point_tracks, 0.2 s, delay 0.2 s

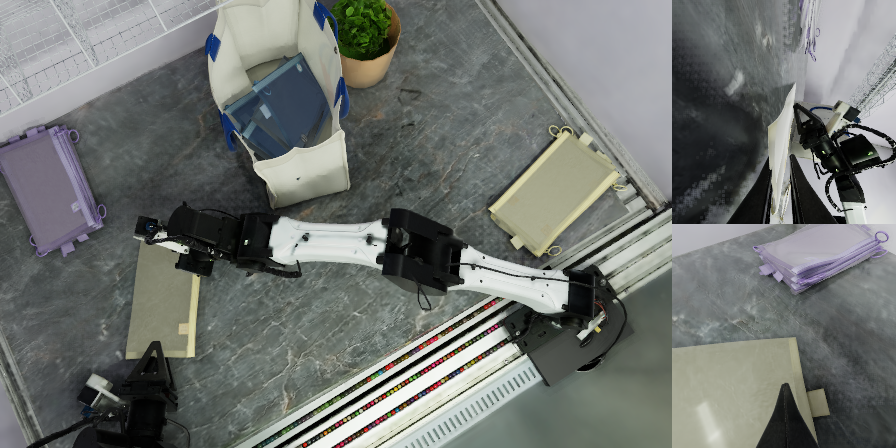R -293 39 1015, -74 6 67, 16 -95 26, 0. L -303 217 956, -1 -84 54, -6 -54 -84, 17. Camera 1010, 0 -26 -97
0: (212.9, 243.2, 0.935)
1: (172.3, 251.1, 1.013)
2: (174.8, 240.4, 1.018)
10: (145.4, 424.9, 0.891)
11: (154.1, 347.9, 0.940)
12: (161.1, 355.4, 0.971)

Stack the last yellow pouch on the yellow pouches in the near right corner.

0: (214.9, 246.7, 0.945)
1: (175.7, 255.6, 1.024)
2: (178.1, 245.0, 1.029)
10: (143.3, 423.4, 0.885)
11: (154.3, 346.8, 0.936)
12: (157.9, 350.7, 0.954)
